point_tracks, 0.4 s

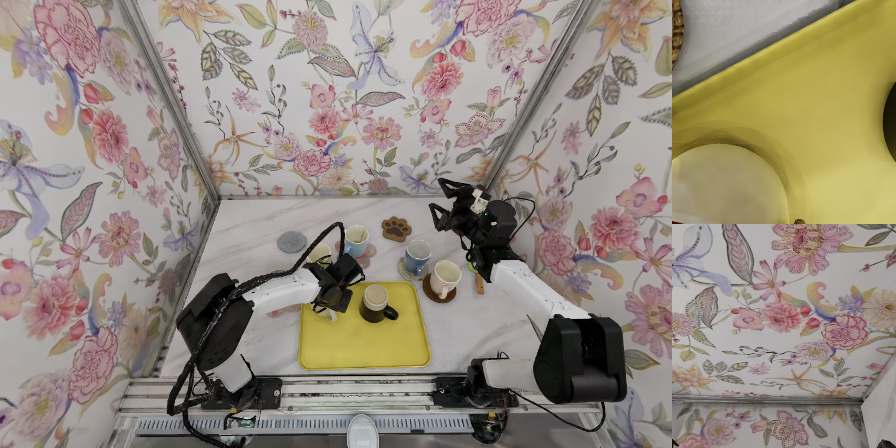R 282 -81 780, -45 -67 59, -1 66 75, 88. L 0 231 856, 14 39 91, 91 31 -27, 8. Camera 860, 0 -66 -75
0: (469.2, 223.7, 0.710)
1: (443.4, 179.6, 0.740)
2: (432.5, 208.5, 0.821)
10: (329.8, 293.2, 0.747)
11: (340.2, 301.5, 0.852)
12: (331.9, 298.0, 0.860)

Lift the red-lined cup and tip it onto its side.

0: (469.2, 223.7, 0.710)
1: (443.5, 179.4, 0.739)
2: (432.4, 208.6, 0.822)
10: (327.6, 292.6, 0.731)
11: (339.6, 299.4, 0.837)
12: (333.5, 297.0, 0.843)
